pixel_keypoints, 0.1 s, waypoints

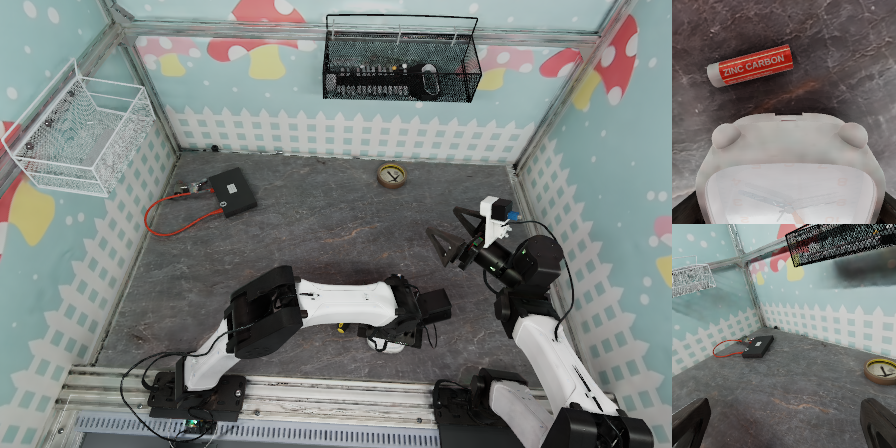R 227 -3 738, -68 -61 41, 71 -41 57, 94. L 121 252 844, 2 43 90, 98 17 -10, 93. Camera 875, 2 -57 -82

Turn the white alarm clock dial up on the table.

R660554499593516497625481502 L559644486578666488527651487
